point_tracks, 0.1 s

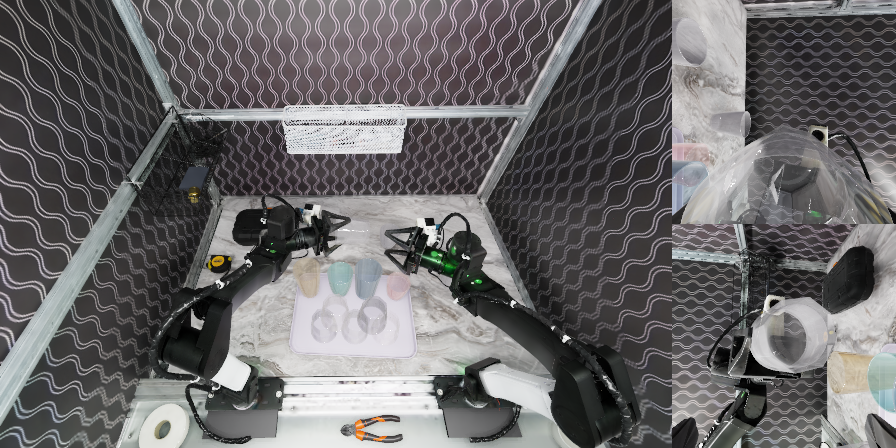R 142 53 737, -87 -31 37, 13 60 79, 93. L 21 19 785, 93 -18 32, 12 -67 -73, 82. Camera 881, -1 -63 -77
0: (435.9, 260.3, 0.692)
1: (390.6, 231.8, 0.692)
2: (389.5, 254.9, 0.781)
10: (302.0, 238.8, 0.746)
11: (346.2, 218.1, 0.748)
12: (340.9, 242.0, 0.822)

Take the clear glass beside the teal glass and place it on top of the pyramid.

0: (434.6, 257.7, 0.695)
1: (392.3, 226.2, 0.688)
2: (387.0, 250.8, 0.778)
10: (303.7, 241.3, 0.733)
11: (347.1, 217.7, 0.723)
12: (345.3, 239.9, 0.799)
